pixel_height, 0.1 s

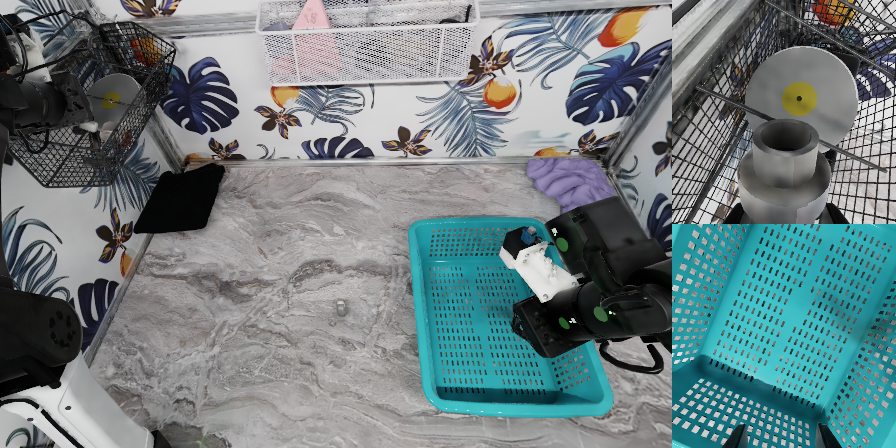R 224 504 210, -12 94 31, 93 0 36, 36. L -456 308 520, -25 55 79, 95 0 30, 37. Camera 692, -7 78 62, 100 9 0

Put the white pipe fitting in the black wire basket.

R530322189500500500501 L072107384500500500463
